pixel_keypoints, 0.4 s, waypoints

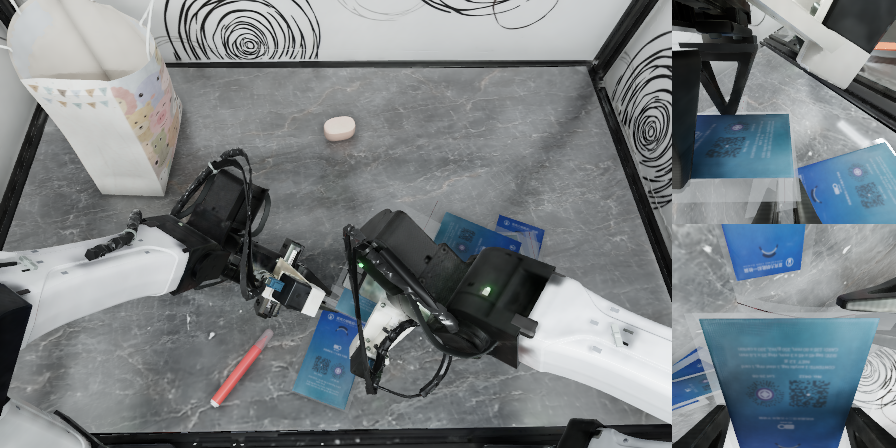R 65 67 613, -20 -4 98, -87 -45 -20, 79. L -6 103 627, 87 43 22, -43 90 -7, 10. Camera 721, 1 -47 -88

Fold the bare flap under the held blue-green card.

R583601500577597497522554502 L416556493495623492501604491
